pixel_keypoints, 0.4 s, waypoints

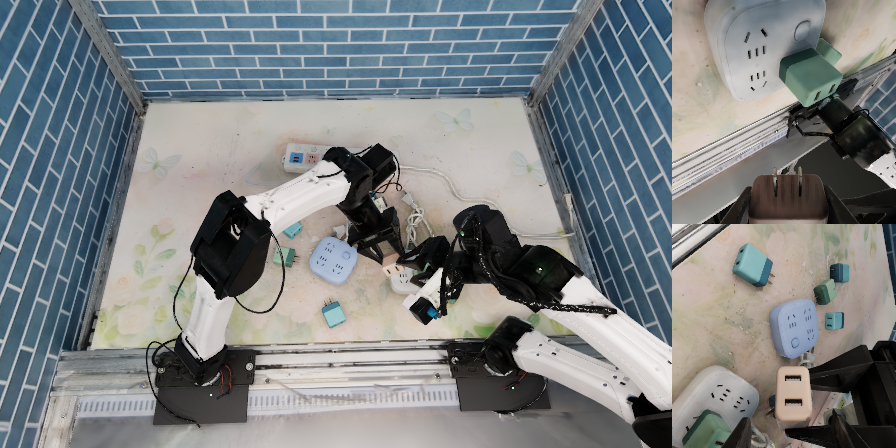R 142 87 775, -67 12 73, -55 -74 -39, 48. L 115 66 832, 54 75 39, 83 -38 -41, 40. Camera 901, 1 -46 -89

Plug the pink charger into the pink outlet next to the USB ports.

R607562550563583542548550547 L526482500560545510551550490
